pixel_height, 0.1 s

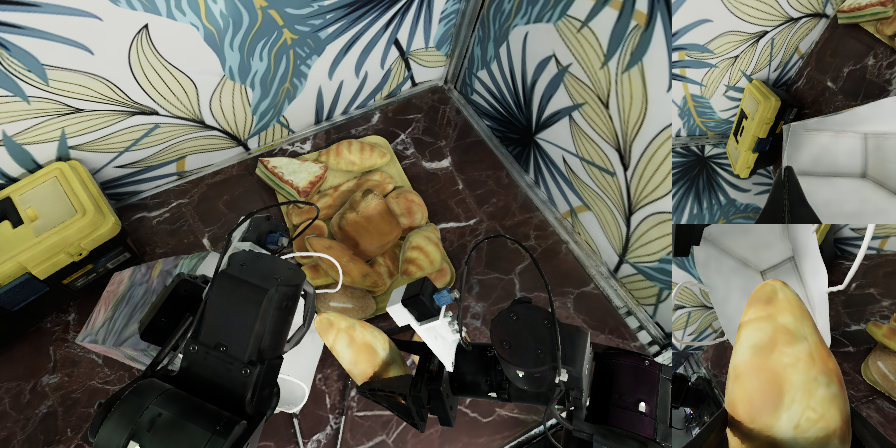R 44 519 84, -89 44 14, 35 44 83, 71. L -161 440 153, -48 57 67, 66 74 -16, 2. Camera 774, -1 89 46, 100 1 0

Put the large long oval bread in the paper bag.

R377349287506505511498 L190284334500500500498
